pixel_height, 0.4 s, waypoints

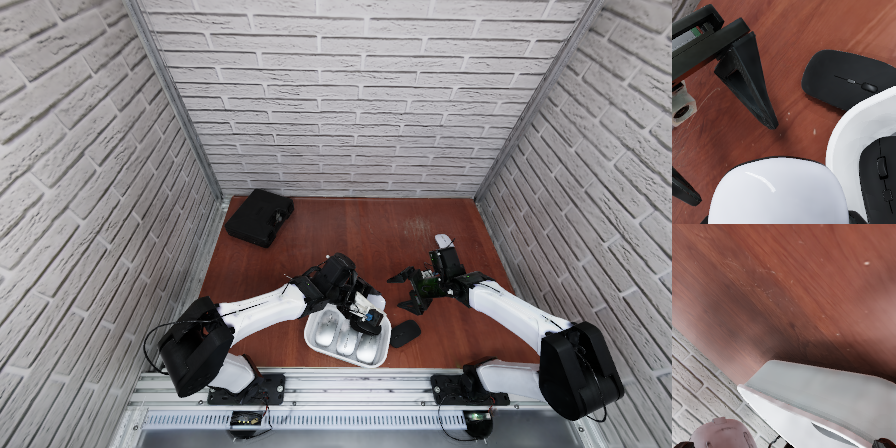R 202 770 355, -70 69 18, 41 60 -69, 79. L 119 733 309, 79 60 8, -40 62 -67, 56. Camera 882, 2 78 63, 100 -2 0

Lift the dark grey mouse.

R405312081470512461501 L369316139478480535484
